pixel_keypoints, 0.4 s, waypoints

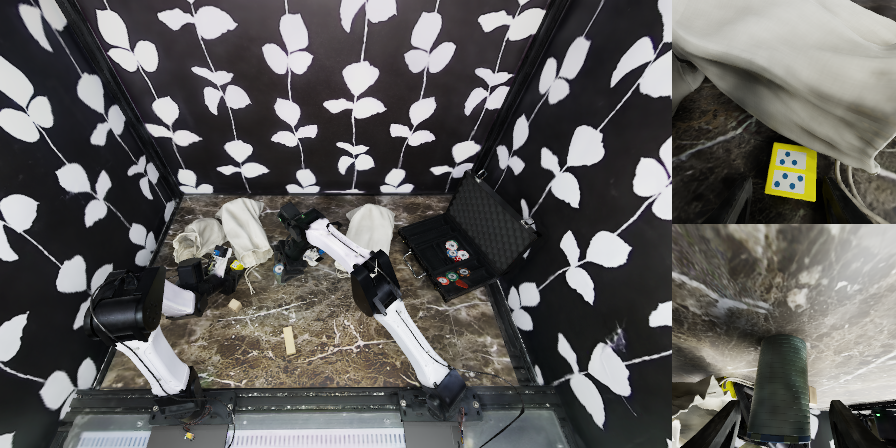R -171 146 937, -51 67 55, 38 74 -55, 62. L -338 154 985, 29 -24 93, 94 26 -23, 52. Camera 877, 1 -63 -77

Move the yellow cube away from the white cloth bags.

R461538514442559511448587518 L375588507410570506391560505
